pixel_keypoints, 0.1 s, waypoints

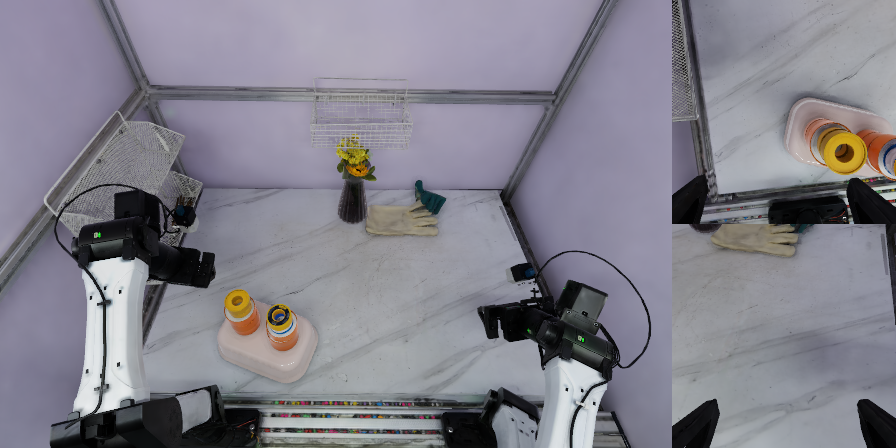R 371 186 748, -11 -7 99, 99 -12 10, 95. L -304 98 702, 4 31 95, 99 10 -8, 94. Camera 880, 0 -65 -76

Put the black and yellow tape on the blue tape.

R706656499640631499692620500 L313541513375561508325546519
